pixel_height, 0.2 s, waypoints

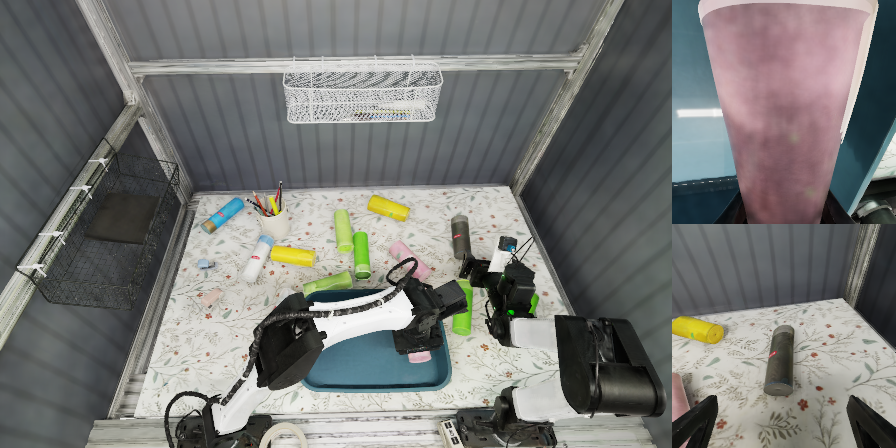R 377 764 508, 7 28 96, 99 7 -9, 97. L 176 815 291, 18 98 0, 98 -18 8, 40. Camera 893, -1 78 63, 100 2 0

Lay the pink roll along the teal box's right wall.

R485256129 L423352040501507496487
